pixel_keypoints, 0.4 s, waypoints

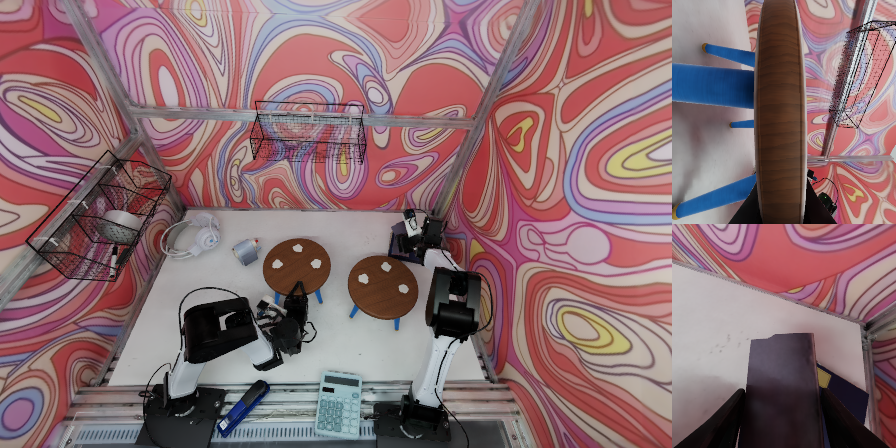R 264 43 1050, -18 -21 96, 95 -29 11, 68. L -114 199 877, 4 -74 67, 4 -67 -74, 20. Camera 915, 4 -67 -74

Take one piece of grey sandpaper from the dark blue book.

R580520468555509467573496465 L459649499464591509465596492
